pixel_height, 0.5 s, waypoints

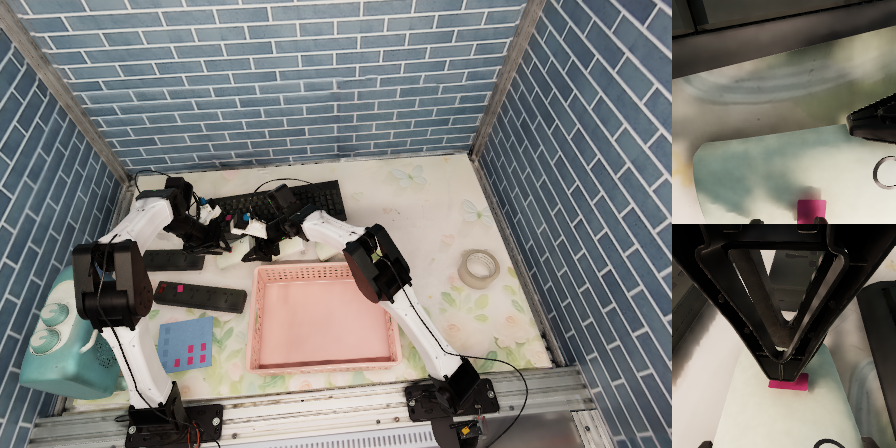R -256 856 511, -85 51 -16, -18 1 98, 65. L -314 843 500, 42 91 7, 91 -42 3, 23. Camera 904, -1 82 57, 100 1 0

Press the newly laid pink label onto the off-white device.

R246248048500500500493 L205237135502501497501
